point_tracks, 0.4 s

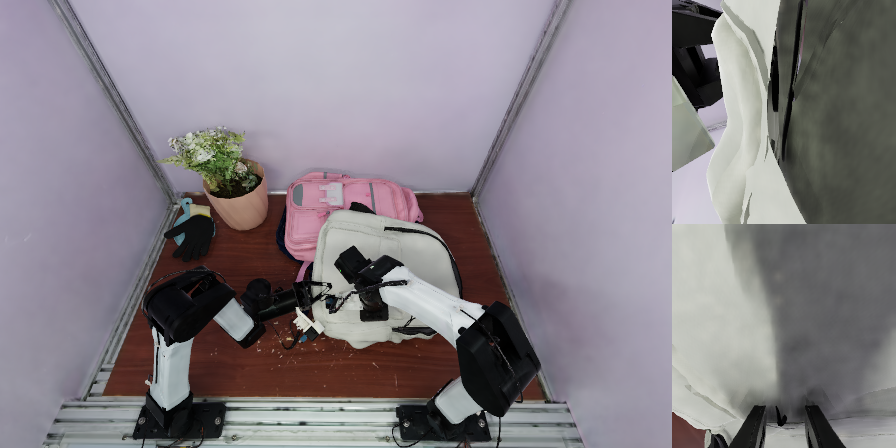R 101 212 833, 14 41 90, -3 -91 42, 24. L -27 175 861, 93 -26 26, -15 39 91, 29. Camera 876, -1 -64 -77
0: (373.0, 295.6, 0.725)
1: (375.2, 313.5, 0.824)
2: (373.9, 296.6, 0.842)
10: (283.1, 302.8, 0.829)
11: (325.1, 290.4, 0.883)
12: (327.3, 286.6, 0.838)

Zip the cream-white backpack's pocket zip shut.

0: (372.9, 296.6, 0.726)
1: (375.1, 314.2, 0.825)
2: (373.8, 298.4, 0.842)
10: (282.8, 302.6, 0.830)
11: (324.9, 287.8, 0.872)
12: (325.9, 286.5, 0.853)
